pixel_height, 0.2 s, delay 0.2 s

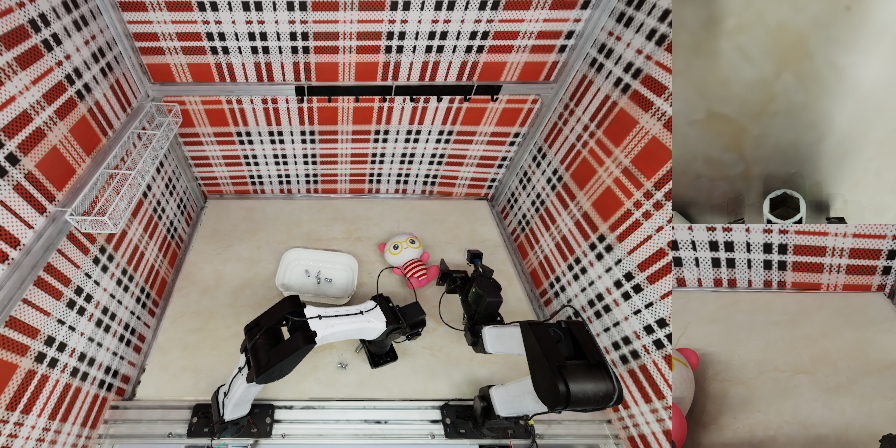R 358 770 492, 7 22 97, 100 -4 -6, 87. L 101 865 265, -2 100 0, 32 1 -95, 33. Camera 886, 0 77 64, 100 0 0

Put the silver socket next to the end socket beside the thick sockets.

R459263116 L375354016500500500501
